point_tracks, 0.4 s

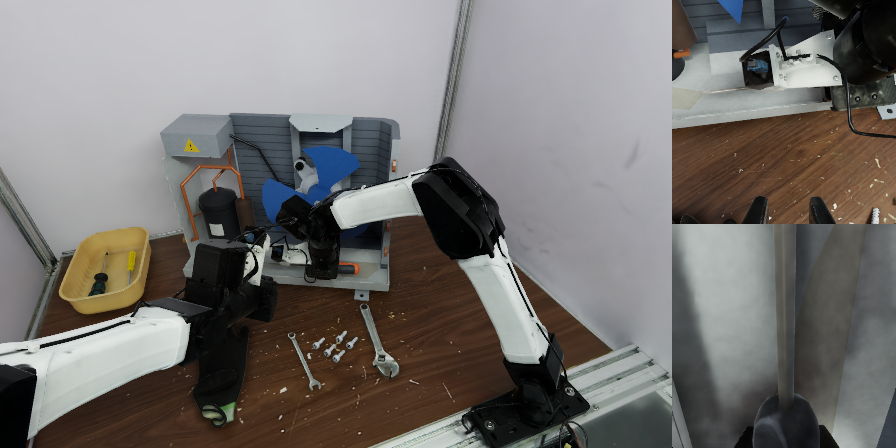R -26 104 890, 2 43 90, 9 -90 43, 24. L -134 117 693, 21 -4 98, 97 15 -20, 23. Camera 657, 0 -80 -59
0: (322.6, 248.6, 0.781)
1: (324.5, 275.8, 0.880)
2: (326.3, 258.4, 0.899)
10: (233.9, 302.1, 0.576)
11: (275.3, 288.4, 0.689)
12: (254.0, 284.2, 0.698)

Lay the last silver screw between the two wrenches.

0: (324.4, 250.8, 0.788)
1: (328.7, 272.2, 0.892)
2: (329.4, 264.3, 0.901)
10: (233.9, 302.1, 0.576)
11: (275.4, 288.4, 0.689)
12: (254.0, 284.1, 0.698)
